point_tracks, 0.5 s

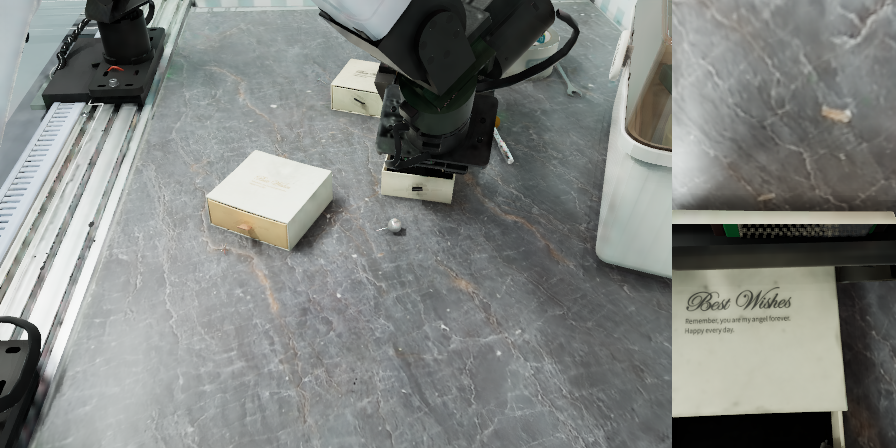R 103 -74 630, 15 17 97, 97 16 -18, 20. L 111 -121 713, -1 76 65, 97 15 -16, 79. Camera 388, -1 -77 -64
0: (436.4, 111.5, 0.514)
1: (416.2, 149.8, 0.634)
2: (454.5, 155.1, 0.627)
10: (442.8, 21.0, 0.635)
11: (472.8, 126.3, 0.704)
12: (388.6, 115.9, 0.721)

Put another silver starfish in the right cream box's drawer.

0: (439.6, 76.9, 0.491)
1: (417.5, 123.7, 0.611)
2: (457.7, 129.1, 0.604)
10: (442.8, 21.0, 0.635)
11: (471.9, 126.2, 0.705)
12: (389.5, 116.0, 0.720)
